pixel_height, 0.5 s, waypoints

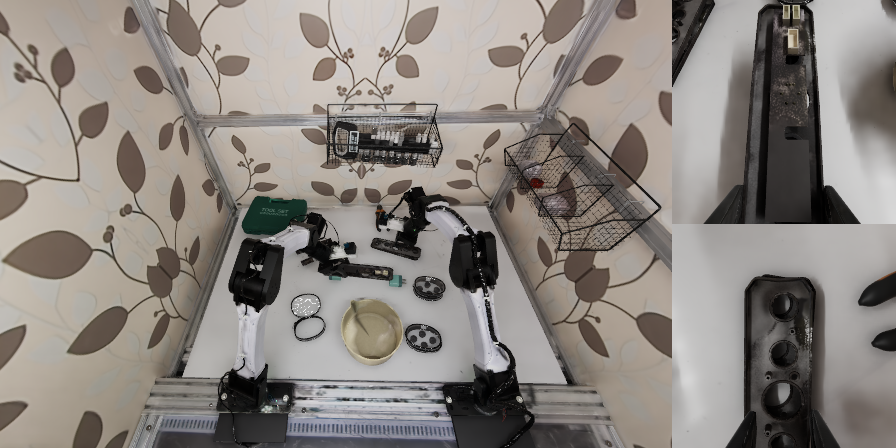R 202 841 649, -34 93 13, 32 -2 95, 31. L -2 821 525, 68 73 -9, -15 2 -99, 49. Camera 887, -3 75 66, 100 4 0

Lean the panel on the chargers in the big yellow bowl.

R398242047500500500499 L340278143502478502490
